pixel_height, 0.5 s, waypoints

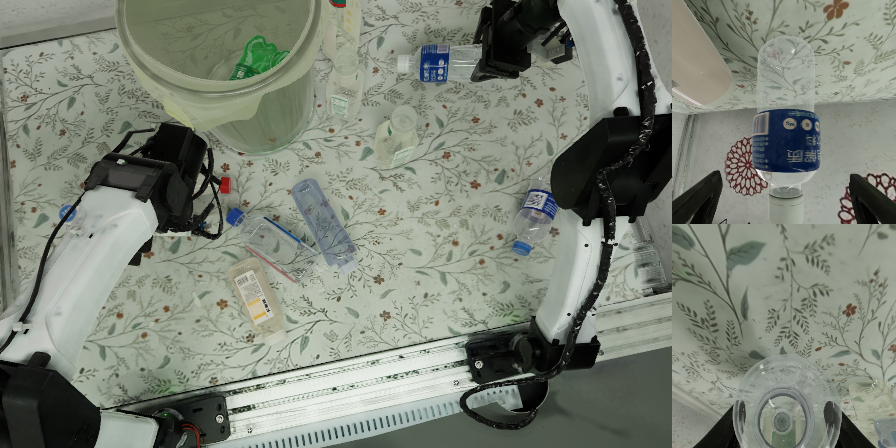R 242 671 401, -25 97 6, -8 4 -100, 59. L -348 637 121, -77 64 4, -6 -2 -100, 89. Camera 771, 0 98 17, 100 0 0

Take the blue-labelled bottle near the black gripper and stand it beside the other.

R480057109502500500489 L106218134500500500501
